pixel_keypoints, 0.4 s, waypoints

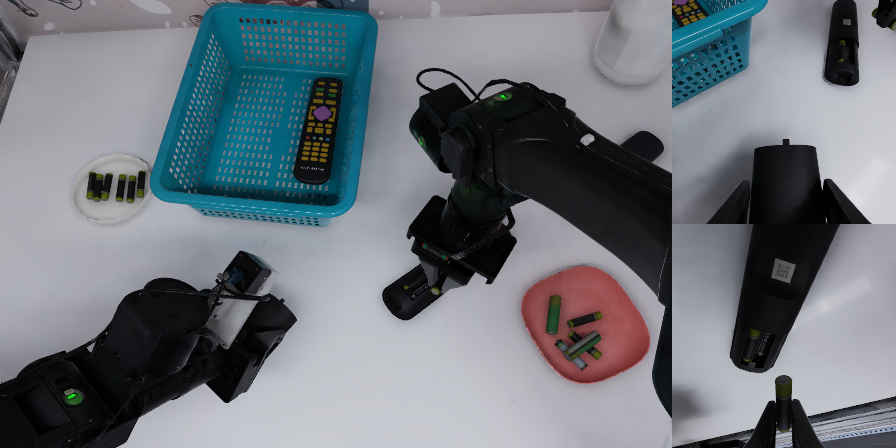R 125 66 689, -12 63 77, 83 49 -27, 9. L -89 114 670, 52 -17 84, 74 57 -35, 48. Camera 724, -3 -47 -88

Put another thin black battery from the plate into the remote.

R615491536579570535590588535 L346705500443675501404622499
